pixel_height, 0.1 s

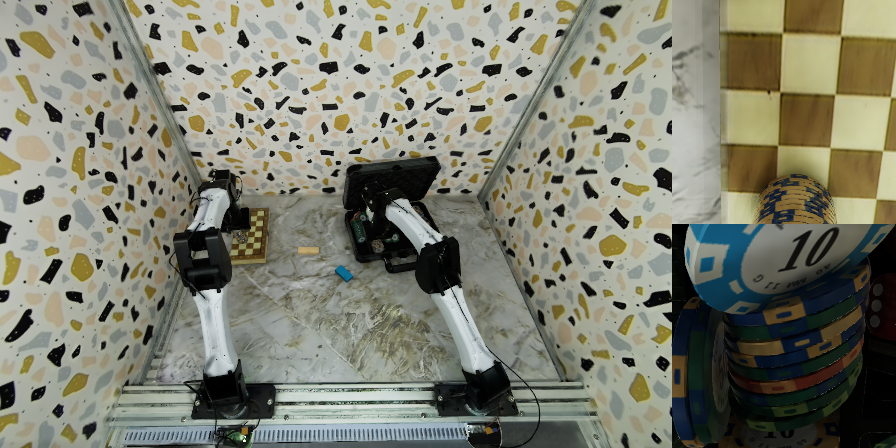R 158 835 642, -1 99 16, 98 -2 20, 43. L -324 790 644, -4 97 23, 99 0 16, 58. Camera 877, 1 76 65, 100 -2 0

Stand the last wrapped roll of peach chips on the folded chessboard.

R375240037499501501499 L239228094499500500501
